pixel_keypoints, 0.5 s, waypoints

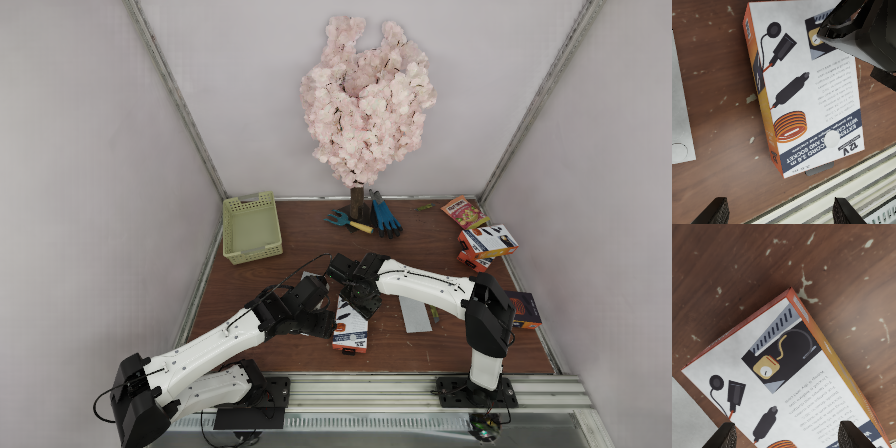R 68 246 817, -2 54 84, 73 58 -36, 59. L -34 277 751, 41 41 81, 89 2 -46, 59. Camera 887, -2 -64 -77

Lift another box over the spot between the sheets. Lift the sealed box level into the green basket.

R549544586542548586559578573 L509710446525700496494693458
